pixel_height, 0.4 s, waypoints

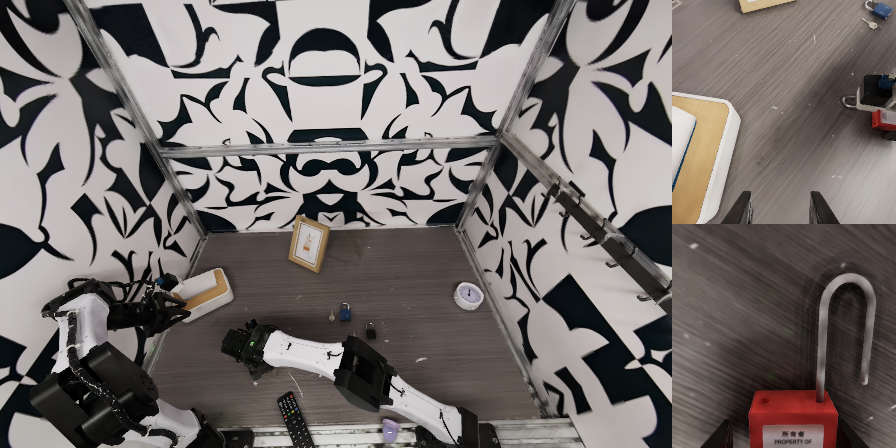R -219 863 261, -12 97 21, 85 -1 53, 58. L -432 676 336, 54 71 45, 65 -1 -76, 35. Camera 877, -1 72 70, 100 2 0

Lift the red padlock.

R270359014500501500460 L183310201500499500501
